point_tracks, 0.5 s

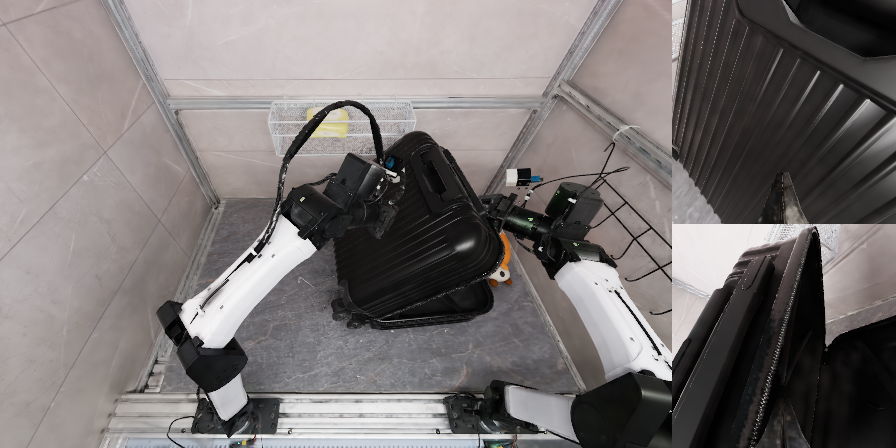R 310 -53 615, -72 -42 55, 43 34 83, 0. L 105 -29 578, 55 -6 83, 73 52 -45, 0. Camera 802, 0 -64 -77
0: (524.5, 222.9, 0.549)
1: (467.5, 199.6, 0.606)
2: (467.6, 203.1, 0.623)
10: (357.5, 211.9, 0.478)
11: (387.2, 213.3, 0.574)
12: (379.9, 208.8, 0.583)

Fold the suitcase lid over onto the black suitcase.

0: (529.1, 235.4, 0.595)
1: (475.1, 213.5, 0.646)
2: (474.9, 215.7, 0.663)
10: (331.4, 219.7, 0.465)
11: (370.3, 226.2, 0.553)
12: (364.2, 220.4, 0.563)
